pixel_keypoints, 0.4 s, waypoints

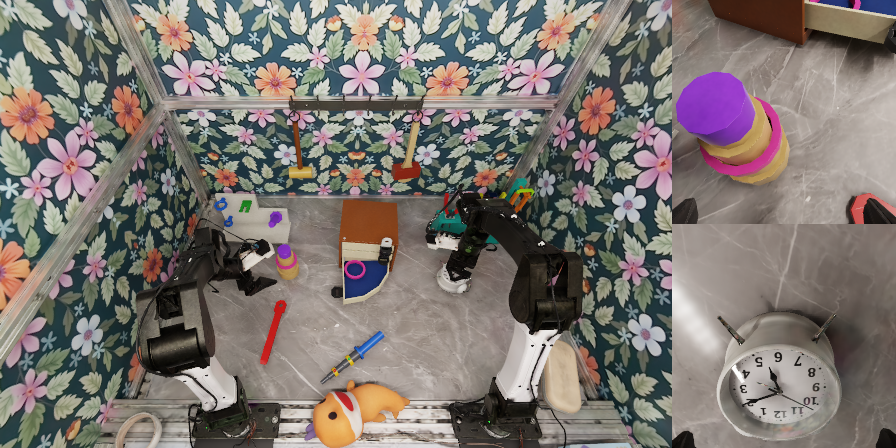R 363 123 935, 1 64 77, 50 -67 55, 92. L -197 130 909, 70 11 71, 39 77 -50, 86. Camera 889, -1 -64 -77

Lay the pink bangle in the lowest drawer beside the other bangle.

R635526500616585497627540502 L397545518439577512428531525
